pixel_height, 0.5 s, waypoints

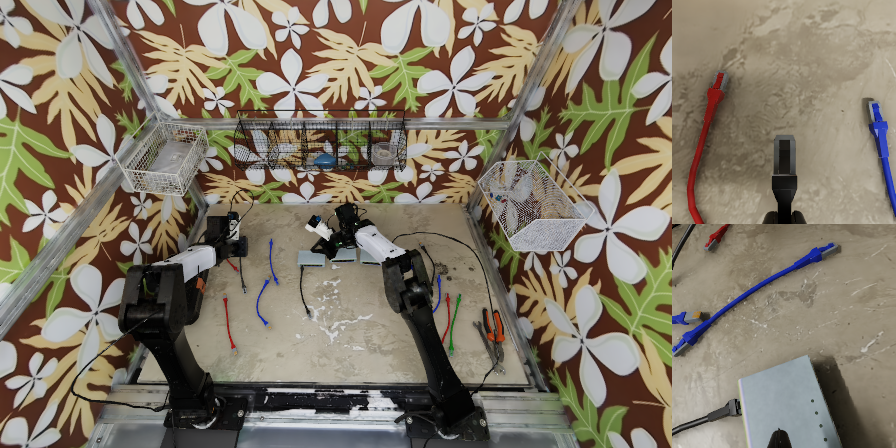R -93 820 585, -80 59 6, 26 26 93, 0. L -352 804 598, 1 76 65, 100 0 -3, 6. Camera 886, -1 76 65, 100 2 0

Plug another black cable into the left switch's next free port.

R315252055499500500500 L243241145498500500494
